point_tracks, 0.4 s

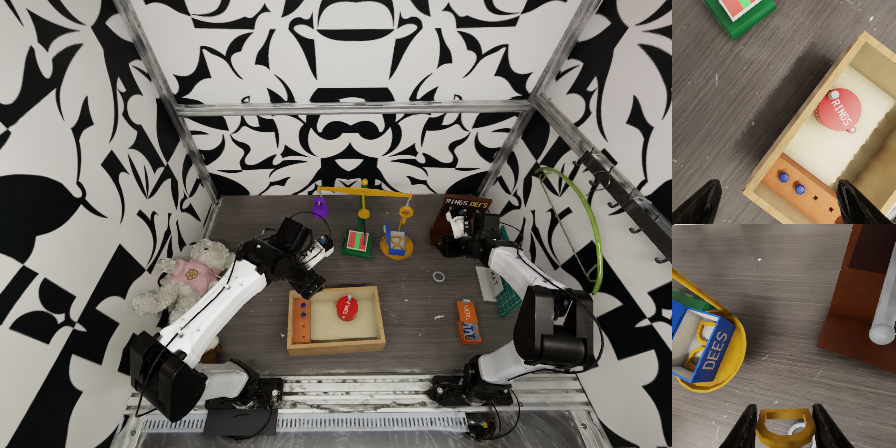R 350 63 933, -28 -2 96, 96 -6 27, 36. L -69 146 781, 34 34 88, 64 60 -48, 78. Camera 903, 0 -62 -78
0: (469.3, 246.8, 0.818)
1: (435.5, 244.0, 0.926)
2: (449.9, 242.6, 0.941)
10: (289.9, 268.1, 0.676)
11: (322.0, 289.6, 0.758)
12: (300.5, 265.2, 0.804)

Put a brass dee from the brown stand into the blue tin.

0: (468.0, 253.1, 0.827)
1: (429.3, 243.5, 0.912)
2: (438.4, 238.5, 0.933)
10: (289.9, 268.2, 0.676)
11: (321.9, 289.7, 0.758)
12: (300.5, 265.3, 0.804)
